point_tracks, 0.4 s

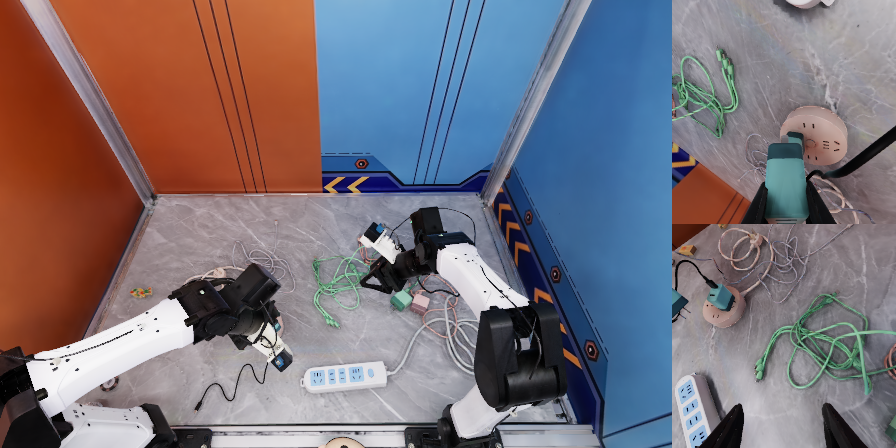R 82 122 839, -70 31 64, 47 -48 74, 56. L -153 218 778, 19 33 93, -73 68 -9, 25. Camera 875, 0 -65 -76
0: (413.3, 263.2, 0.763)
1: (364.1, 285.0, 0.811)
2: (376.8, 266.1, 0.868)
10: (243.0, 318.8, 0.667)
11: (259.0, 330.4, 0.776)
12: (274.4, 315.9, 0.780)

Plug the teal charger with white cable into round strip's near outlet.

0: (421.7, 259.0, 0.772)
1: (378.6, 273.0, 0.855)
2: (400.2, 259.5, 0.894)
10: (248.7, 313.2, 0.706)
11: (244.1, 329.3, 0.804)
12: (255.6, 318.7, 0.819)
